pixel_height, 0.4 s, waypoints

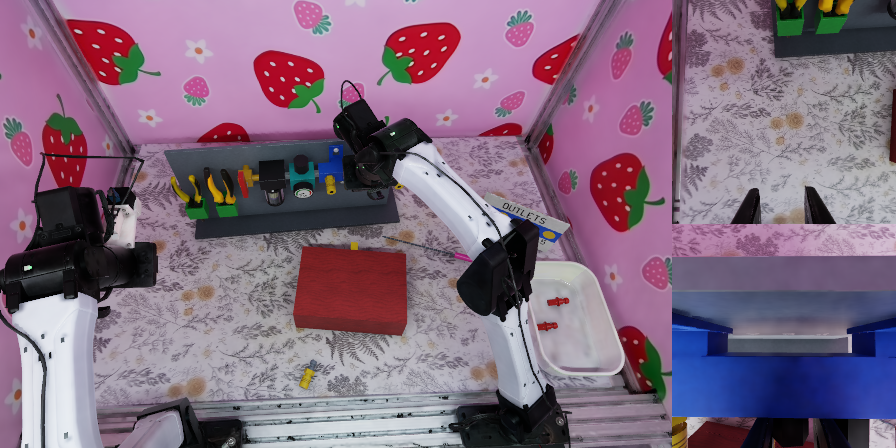R 67 679 559, -4 87 50, 100 -1 10, 27. L -317 616 321, -3 87 49, 100 1 4, 26. Camera 874, 1 84 55, 100 -1 0

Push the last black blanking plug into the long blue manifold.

R376178229499499501501 L172289226505511499501
